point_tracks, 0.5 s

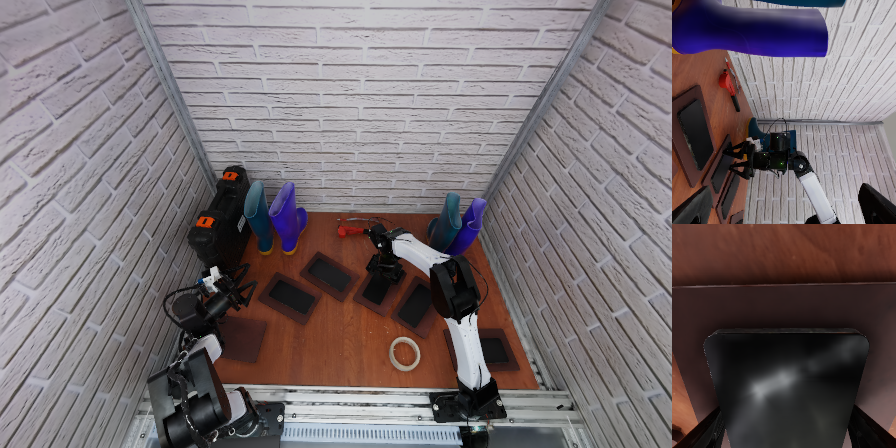R 177 204 1024, -1 64 77, 86 40 -33, 78. L -259 156 810, 60 -60 53, -1 -66 -75, 93. Camera 936, 1 -64 -77
0: (387.7, 260.7, 0.932)
1: (371.2, 272.0, 1.040)
2: (394.9, 284.0, 1.008)
10: (215.9, 307.0, 0.746)
11: (244.4, 265.9, 0.767)
12: (253.7, 285.6, 0.852)

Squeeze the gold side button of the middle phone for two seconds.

0: (387.7, 260.7, 0.932)
1: (369.3, 271.1, 1.042)
2: (396.9, 285.0, 1.005)
10: (216.0, 307.1, 0.746)
11: (244.4, 265.9, 0.767)
12: (253.8, 285.7, 0.852)
